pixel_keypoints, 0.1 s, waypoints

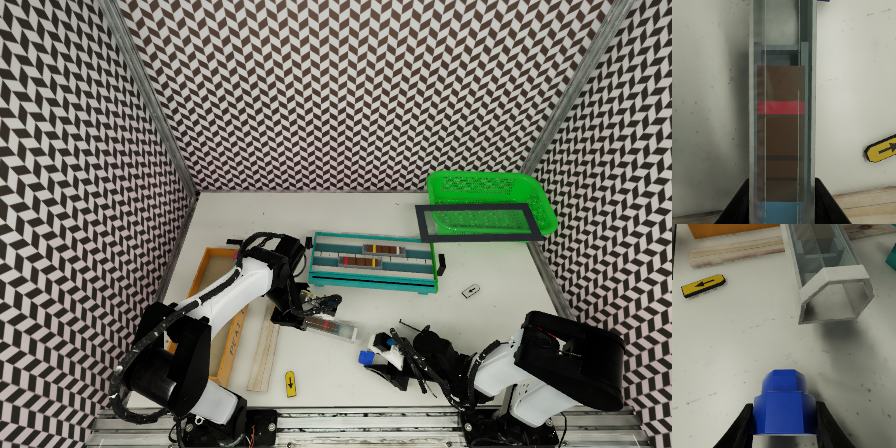R 89 330 828, -81 10 58, 34 -72 61, 37. L -78 233 828, 32 66 68, -23 75 -62, 37. Camera 883, 1 -63 -77

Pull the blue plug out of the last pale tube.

R585703509535709506539682497 L448604500466654505471629495
